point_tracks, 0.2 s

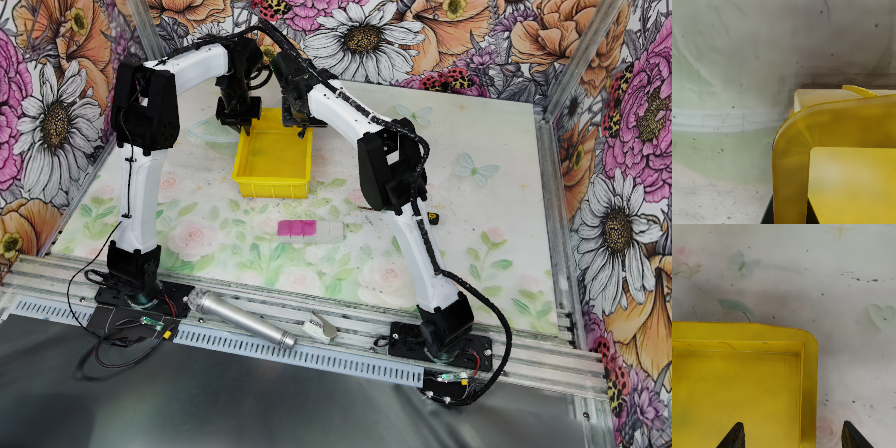R -74 -255 1059, -6 -4 100, 100 -1 6, 55. L -228 -233 1107, 0 48 88, 100 0 0, 11. Camera 852, 2 -56 -83
0: (304.9, 107.1, 0.939)
1: (289.8, 118.0, 1.056)
2: (321.0, 118.2, 1.061)
10: (235.8, 96.1, 1.002)
11: (251.4, 131.3, 1.107)
12: (239.1, 131.3, 1.107)

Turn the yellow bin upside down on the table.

0: (306.6, 113.1, 0.968)
1: (294.0, 127.6, 1.087)
2: (324.4, 127.8, 1.088)
10: (236.0, 96.3, 1.002)
11: (250.5, 131.5, 1.107)
12: (239.4, 131.4, 1.107)
